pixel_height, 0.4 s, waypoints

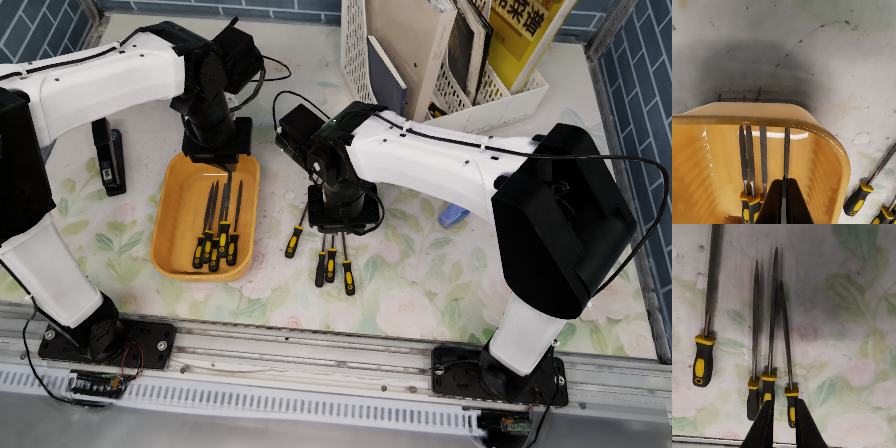R 11 640 300, -1 100 1, 100 1 5, 16. L -181 623 411, -1 100 3, 100 1 2, 5. Camera 710, 0 90 43, 100 0 0

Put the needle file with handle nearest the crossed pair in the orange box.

R344233060497502498501 L220156106509502498495
